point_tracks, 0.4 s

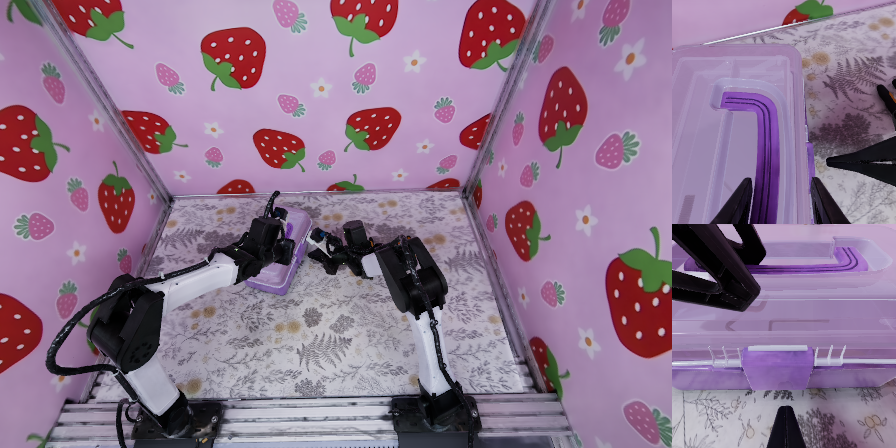R -75 98 1002, -86 5 51, 31 -75 58, 0. L -148 58 944, 24 -14 96, 96 21 -20, 42. Camera 900, -3 -63 -78
0: (345.6, 255.6, 0.941)
1: (310.9, 258.2, 0.996)
2: (313.1, 253.0, 1.008)
10: (267.6, 253.0, 0.829)
11: (295.4, 246.2, 0.938)
12: (275.9, 241.4, 0.950)

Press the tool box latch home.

0: (337.8, 254.8, 0.950)
1: (303.8, 258.1, 1.004)
2: (306.0, 253.0, 1.016)
10: (268.0, 254.2, 0.832)
11: (289.1, 246.2, 0.945)
12: (282.8, 244.7, 0.949)
